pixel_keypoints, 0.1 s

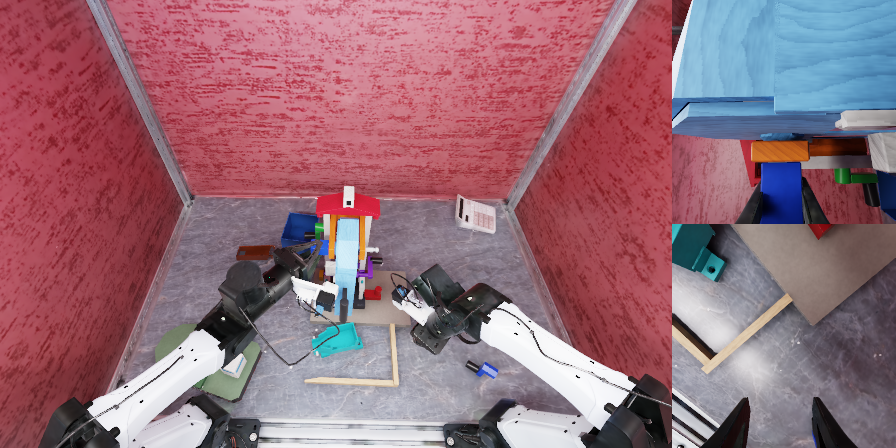R 204 253 793, -13 46 88, 67 -61 42, 45. L -40 53 723, 68 -56 47, -1 64 77, 24. Camera 898, 1 -65 -76

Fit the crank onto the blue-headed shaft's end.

R616652526600705498616669506 L439593499483545484484536510
